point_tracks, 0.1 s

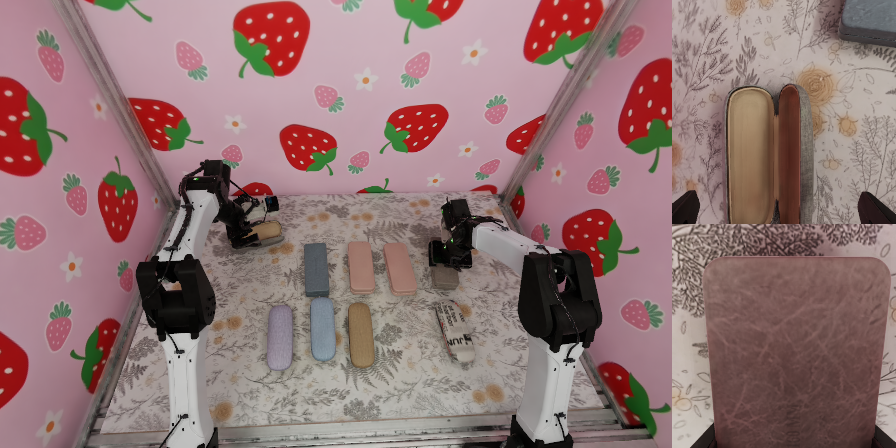R 313 112 941, 3 40 92, 100 6 -6, 66. L -230 12 898, 29 34 89, 29 86 -42, 95. Camera 805, 2 -65 -76
0: (455.7, 248.7, 0.831)
1: (428.1, 261.2, 0.944)
2: (458.1, 263.2, 0.939)
10: (228.2, 212.4, 0.791)
11: (257.6, 246.7, 0.874)
12: (250.0, 211.0, 0.922)

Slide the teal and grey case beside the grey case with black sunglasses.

0: (455.8, 251.4, 0.823)
1: (427.0, 263.3, 0.934)
2: (454.1, 263.2, 0.936)
10: (228.2, 212.3, 0.791)
11: (257.6, 246.7, 0.874)
12: (250.1, 210.9, 0.922)
